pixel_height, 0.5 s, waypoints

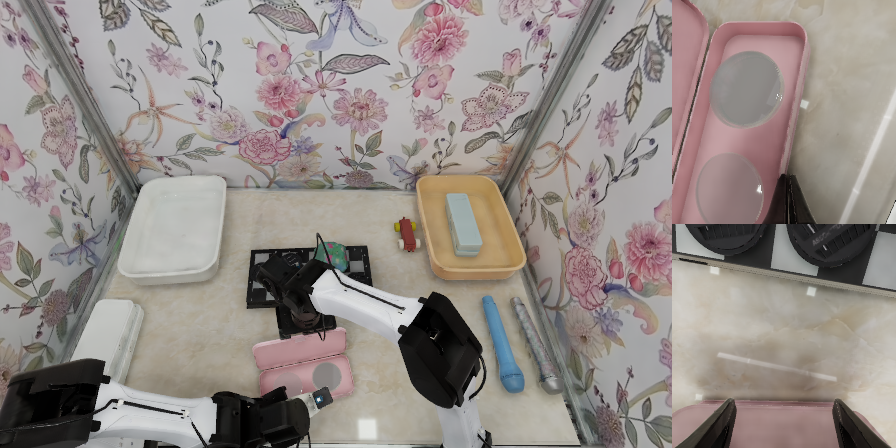R -55 816 387, -5 98 18, 98 1 22, 71. L -62 878 232, 41 80 43, 41 26 -87, 2. Camera 898, 1 77 64, 100 -1 0

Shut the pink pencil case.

R307340095532501506499 L270411035499493499499
